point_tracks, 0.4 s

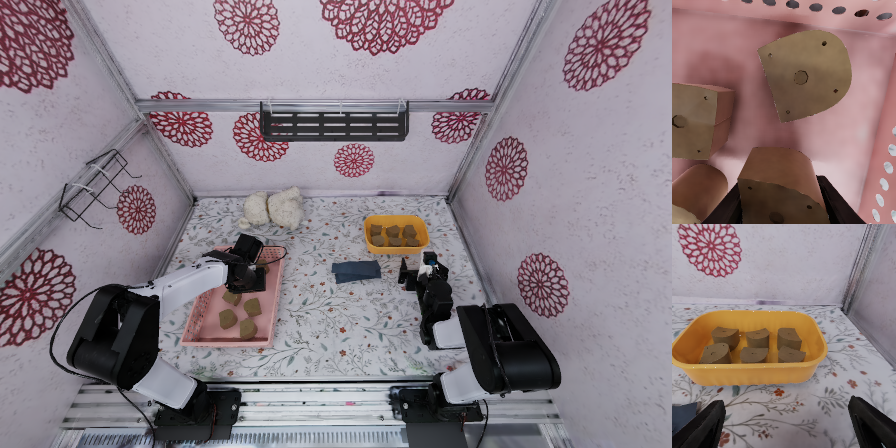R 263 122 800, 5 -63 77, 100 0 -6, 88. L -265 200 820, -2 42 91, 99 -9 6, 43. Camera 799, 0 -64 -77
0: (427.4, 294.2, 0.707)
1: (401.4, 262.2, 0.803)
2: (435.8, 262.5, 0.797)
10: (243.2, 277.1, 0.711)
11: (264.8, 284.3, 0.822)
12: (245.1, 286.3, 0.818)

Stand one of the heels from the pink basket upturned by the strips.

0: (432.2, 292.0, 0.691)
1: (400.9, 262.8, 0.782)
2: (429.0, 259.4, 0.791)
10: (237.4, 268.2, 0.666)
11: (266.9, 275.6, 0.770)
12: (251.9, 278.7, 0.777)
